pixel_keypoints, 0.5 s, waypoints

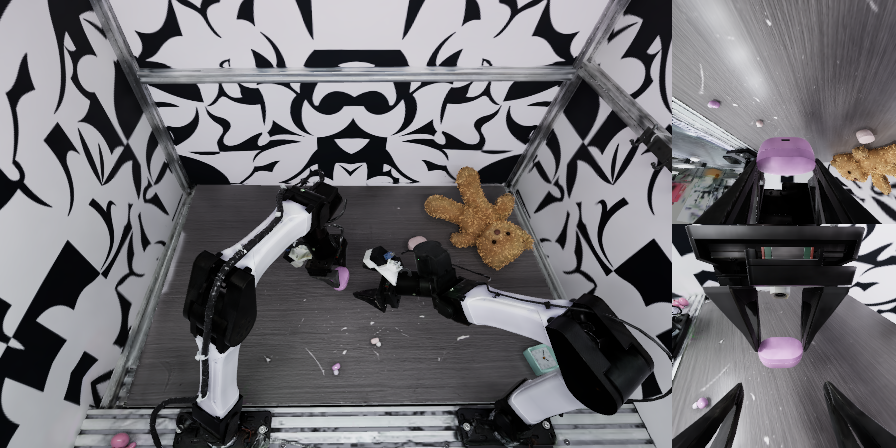R 66 136 827, -86 3 50, 32 -74 59, 80. L 5 121 835, 36 69 63, 31 -73 61, 58. Camera 879, 1 -62 -78

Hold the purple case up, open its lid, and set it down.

R576588499521613495533557501 L483526495507555493498591500
